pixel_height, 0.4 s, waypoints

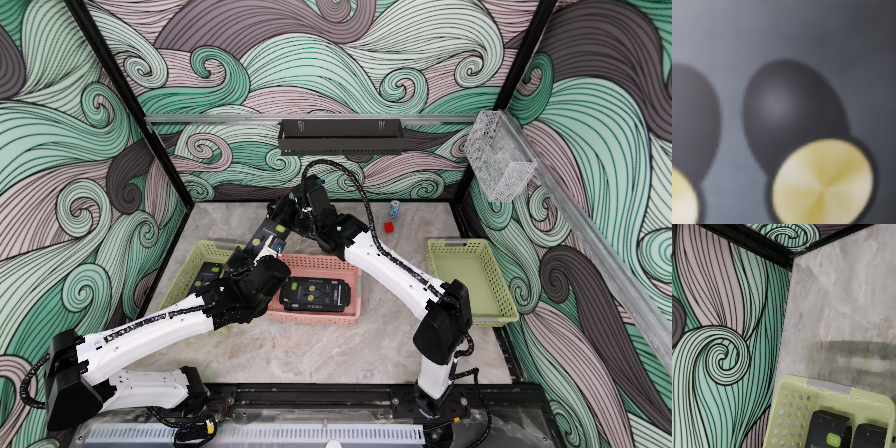R -148 547 509, -66 41 63, 62 77 14, 65. L -221 633 425, -25 37 89, 75 66 -7, 93. Camera 883, 0 76 65, 100 1 0

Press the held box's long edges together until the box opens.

R281212336500500500494 L253260241499498503501
